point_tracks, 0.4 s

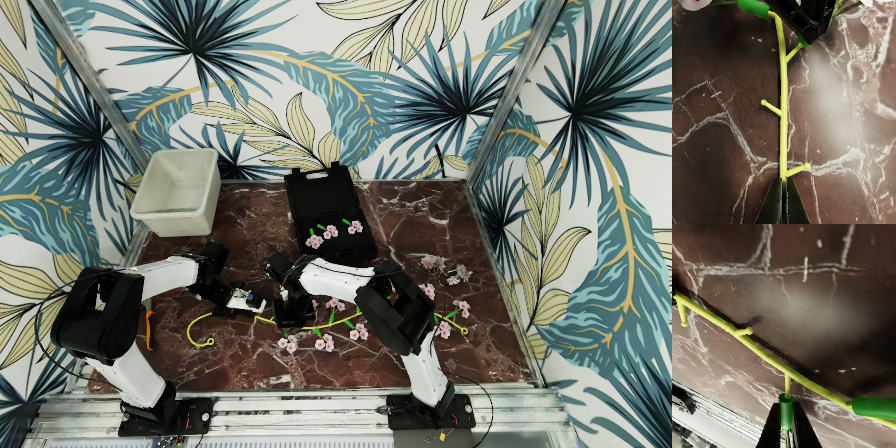R -130 277 853, -32 76 56, 91 8 40, 9. L -235 248 892, 54 62 57, -27 77 -57, 4. Camera 880, 1 -60 -80
0: (297.9, 300.5, 0.785)
1: (281.1, 329.6, 0.847)
2: (291.9, 329.0, 0.859)
10: (217.7, 292.5, 0.824)
11: (248.5, 318.3, 0.886)
12: (252.3, 310.1, 0.899)

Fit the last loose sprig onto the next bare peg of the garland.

0: (297.6, 299.6, 0.787)
1: (282.1, 327.4, 0.853)
2: (290.6, 326.9, 0.862)
10: (217.2, 294.5, 0.826)
11: (246.2, 320.4, 0.890)
12: (249.4, 313.7, 0.902)
